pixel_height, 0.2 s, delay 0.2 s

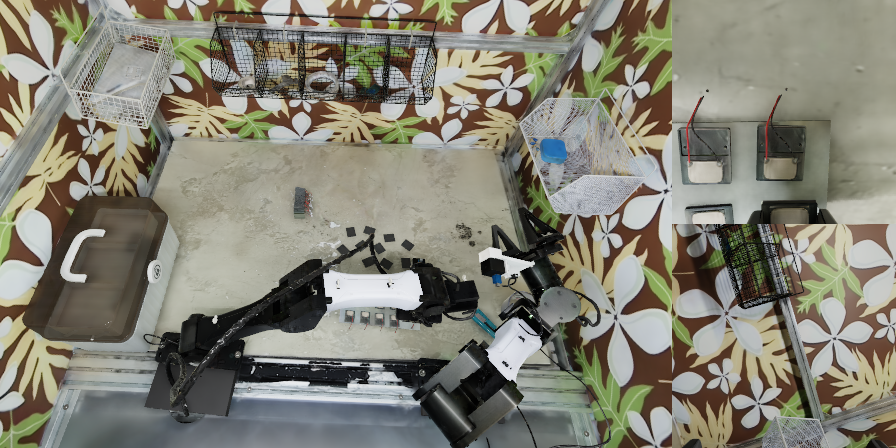R 358 618 387, -33 -17 93, 29 -95 -7, 72. L 207 890 293, 6 98 20, 99 -4 -10, 22. Camera 926, 1 85 52, 100 -2 0

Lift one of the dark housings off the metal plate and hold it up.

R501221307501492501499 L420254220491514445487
